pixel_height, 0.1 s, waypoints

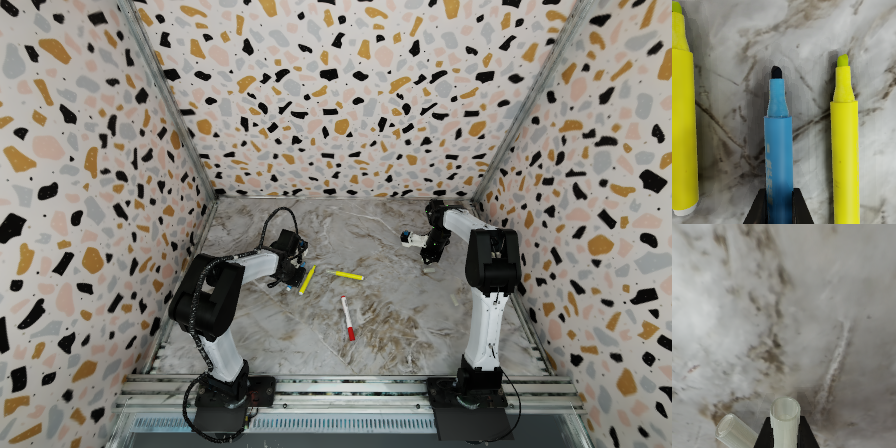R 342 852 550, -1 100 -2, 49 2 87, 14. L -131 850 473, 13 95 30, 91 0 -40, 14. Camera 875, 1 77 64, 100 -1 0

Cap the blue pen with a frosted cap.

R425252073509490497486 L296272071502500499486
